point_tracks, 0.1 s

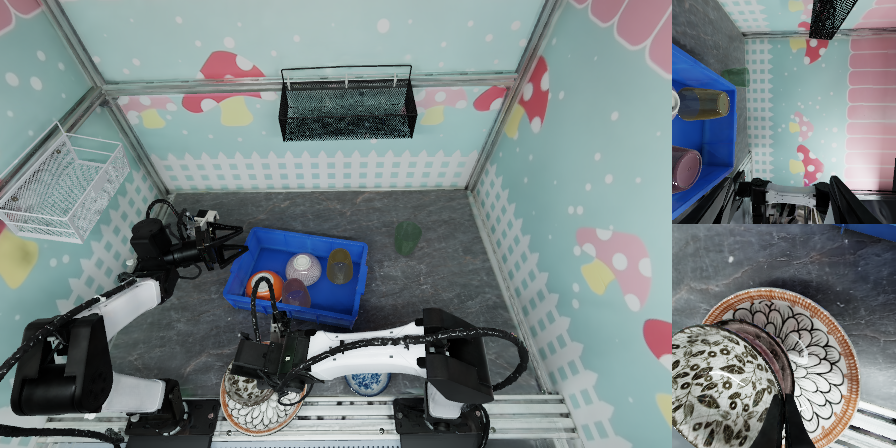R -133 327 729, -29 40 87, 95 1 31, 3. L -231 39 776, 94 -24 25, 5 -62 -78, 68. Camera 880, -1 -63 -77
0: (285.1, 368.4, 0.625)
1: (271.8, 369.7, 0.725)
2: (281.9, 368.3, 0.733)
10: (187.2, 253.3, 0.746)
11: (236.4, 229.3, 0.742)
12: (243.0, 250.5, 0.811)

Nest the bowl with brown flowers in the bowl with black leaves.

0: (284.3, 369.4, 0.637)
1: (274.0, 371.6, 0.739)
2: (282.9, 370.3, 0.744)
10: (187.1, 253.2, 0.746)
11: (236.4, 229.3, 0.742)
12: (243.0, 250.5, 0.811)
